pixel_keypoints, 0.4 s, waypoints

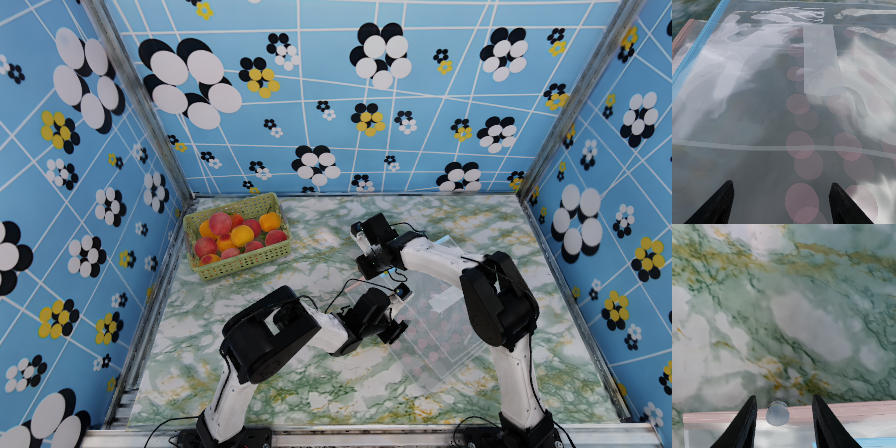R 89 120 1000, -24 27 93, 84 -42 33, 39. L 163 236 927, 67 0 74, 58 62 -52, 68. Camera 884, -1 -64 -77

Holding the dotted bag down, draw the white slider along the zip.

R546559507524581504539565505 L533650504570655508549621503
